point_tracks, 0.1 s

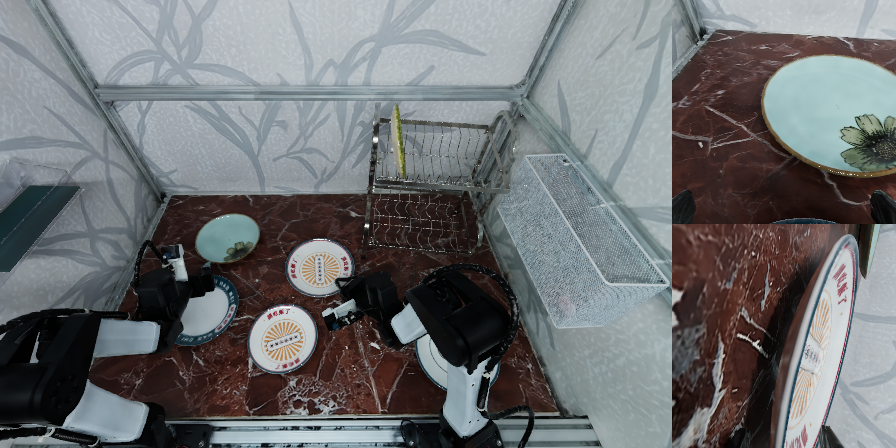R 15 176 856, -60 -20 77, -32 -82 -47, 39. L -395 121 825, -14 -44 89, 99 -12 10, 94. Camera 799, 0 -64 -77
0: (370.9, 303.9, 0.763)
1: (344.7, 294.1, 0.870)
2: (338.0, 278.8, 0.842)
10: (176.3, 297.3, 0.719)
11: (212.4, 265.7, 0.831)
12: (168.9, 271.3, 0.820)

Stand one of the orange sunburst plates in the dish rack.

0: (368.4, 300.7, 0.767)
1: (342.6, 291.9, 0.874)
2: (336.1, 276.2, 0.847)
10: (176.3, 297.3, 0.719)
11: (212.4, 265.6, 0.831)
12: (168.8, 271.2, 0.820)
